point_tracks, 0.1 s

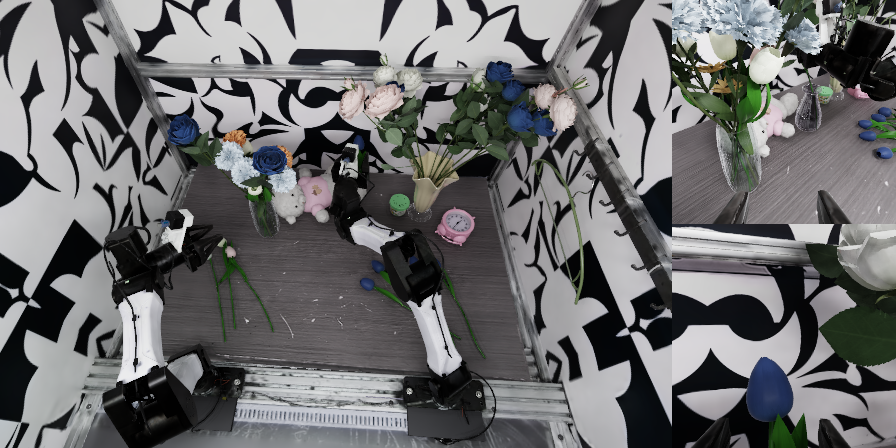R 60 -201 1024, 28 -87 41, 96 21 -20, 49. L -299 23 856, 70 -46 54, 70 57 -42, 38. Camera 997, 0 -57 -83
0: (345.7, 189.1, 0.975)
1: (345.3, 152.7, 1.031)
2: (368.4, 156.8, 1.017)
10: (165.3, 258.9, 0.791)
11: (219.6, 240.3, 0.844)
12: (206.4, 226.5, 0.869)

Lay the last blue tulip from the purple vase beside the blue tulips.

0: (348.0, 181.9, 0.992)
1: (346.5, 147.0, 1.050)
2: (369.4, 150.5, 1.037)
10: (165.3, 258.9, 0.791)
11: (219.6, 240.3, 0.844)
12: (206.3, 226.4, 0.869)
